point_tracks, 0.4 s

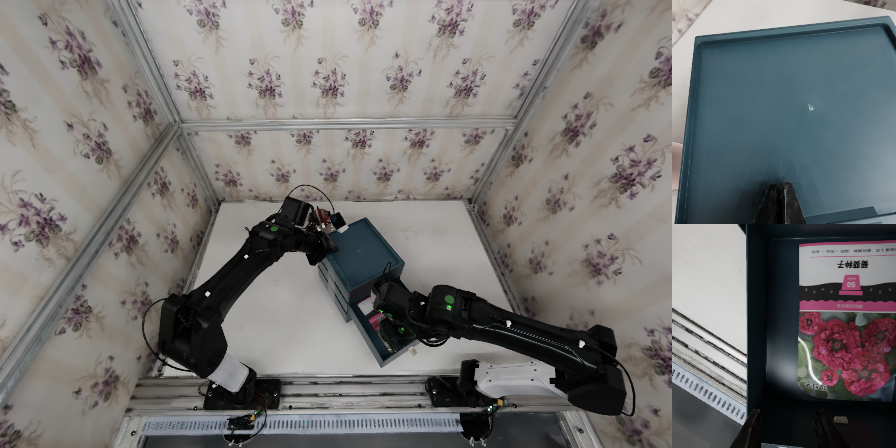R 133 272 695, -24 48 85, 85 -32 42, 31. L -6 72 800, 68 22 70, 37 72 -59, 0. Camera 889, 0 -65 -76
0: (411.3, 323.7, 0.593)
1: (381.0, 336.8, 0.684)
2: (396.7, 327.1, 0.706)
10: (302.0, 241.4, 0.717)
11: (335.1, 251.4, 0.794)
12: (332.6, 246.1, 0.806)

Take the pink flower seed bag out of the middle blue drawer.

0: (401.0, 325.8, 0.640)
1: (377.4, 341.0, 0.729)
2: (392.8, 331.3, 0.749)
10: (302.2, 243.4, 0.723)
11: (334.2, 254.4, 0.801)
12: (331.6, 249.2, 0.813)
